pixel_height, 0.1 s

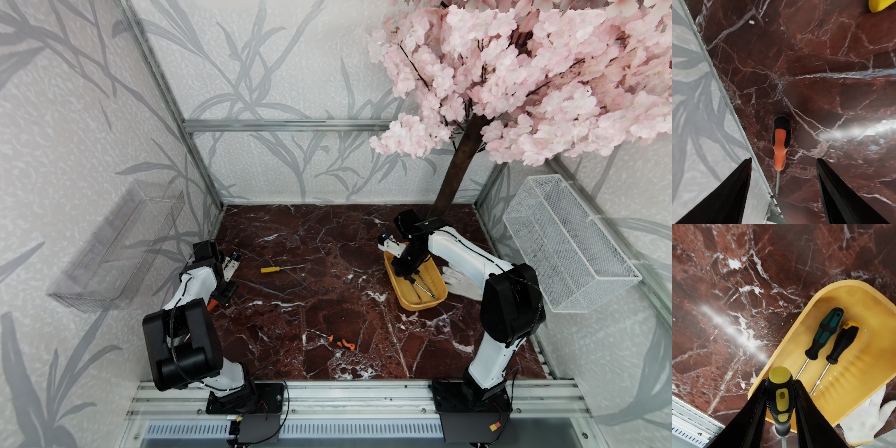R 208 785 455, -12 99 10, 71 2 71, 25. L -384 825 404, -26 93 24, 88 34 -33, 66. Camera 900, 0 77 64, 100 0 0

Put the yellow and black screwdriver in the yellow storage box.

R404265117505510500475 L216293074491502500499
